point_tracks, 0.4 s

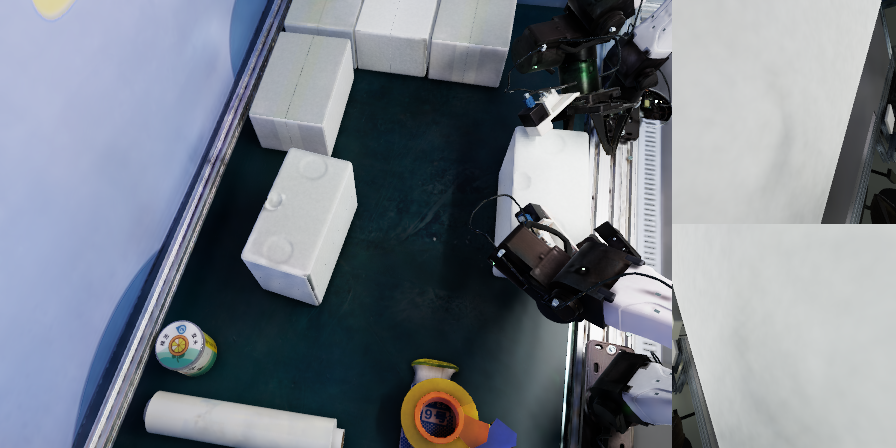R 426 -134 873, 22 95 23, -31 -16 94, 97. L 387 46 785, 57 -27 78, 55 -58 -61, 97. Camera 896, -10 -43 -90
0: (578.1, 74.1, 0.845)
1: (613.9, 146.1, 0.818)
2: (560.9, 145.2, 0.928)
10: (571.7, 282.0, 0.692)
11: (621.9, 232.1, 0.750)
12: (557.5, 273.5, 0.820)

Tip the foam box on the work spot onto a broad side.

0: (568.7, 54.2, 0.799)
1: (604.9, 127.9, 0.760)
2: (544.8, 135.1, 0.867)
10: (556.0, 258.2, 0.660)
11: (607.2, 197.9, 0.711)
12: (537.8, 237.1, 0.788)
